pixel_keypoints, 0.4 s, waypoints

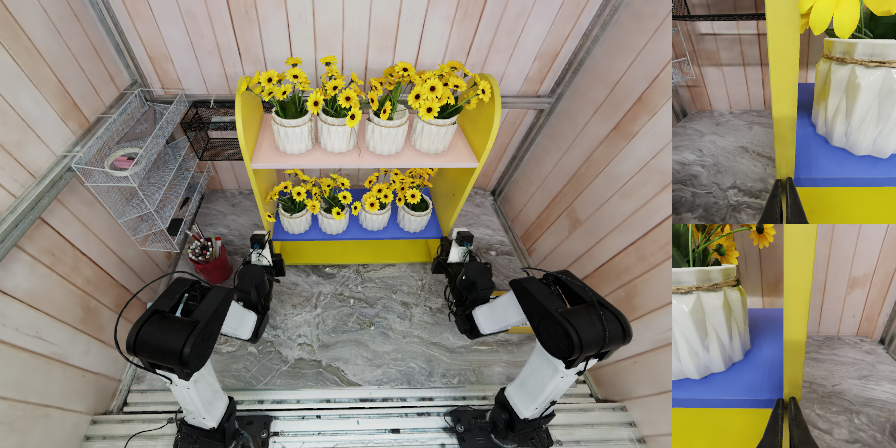R 307 49 818, -2 -73 69, 100 -2 2, 5. L -188 56 814, -2 -72 69, 100 -1 1, 4. Camera 802, 0 -64 -77

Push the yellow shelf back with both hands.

R625586470598532475622531475 L425589475444533479420534478
